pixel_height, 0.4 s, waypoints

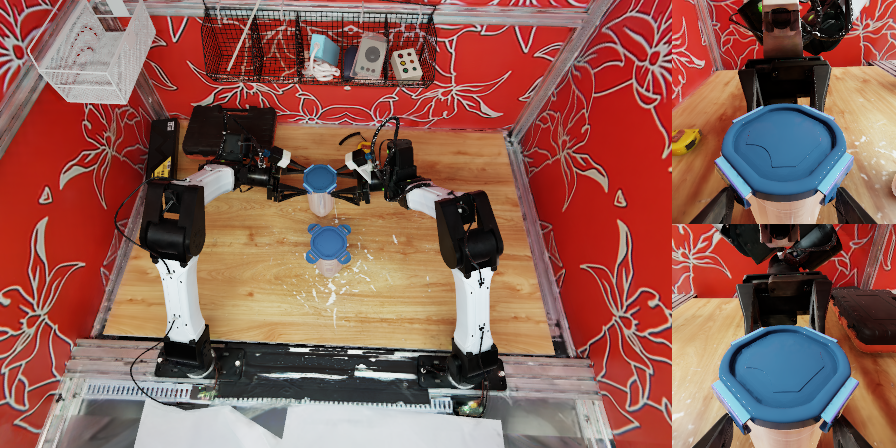R 6 786 551, -98 17 3, 3 1 100, 64. L -81 779 555, 99 17 -2, -3 4 -100, 63. Camera 908, 1 88 48, 100 -1 0

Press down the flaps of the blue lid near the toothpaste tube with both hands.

R338184123501499500499 L302183121497501502499
